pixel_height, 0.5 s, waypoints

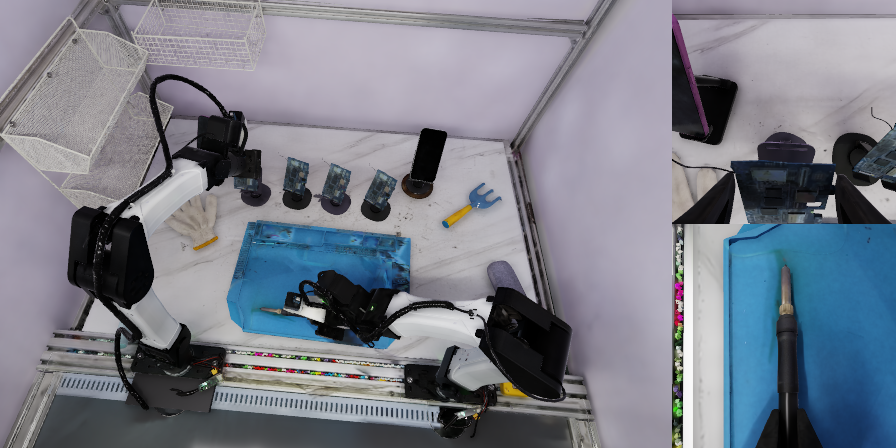R -32 844 246, -57 80 19, 17 -11 98, 11. L -212 728 604, 7 74 67, 100 -1 -10, 62. Camera 889, 2 86 50, 100 -3 0

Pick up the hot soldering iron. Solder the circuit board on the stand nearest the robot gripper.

R370306116543509430489 L275208137459493501495
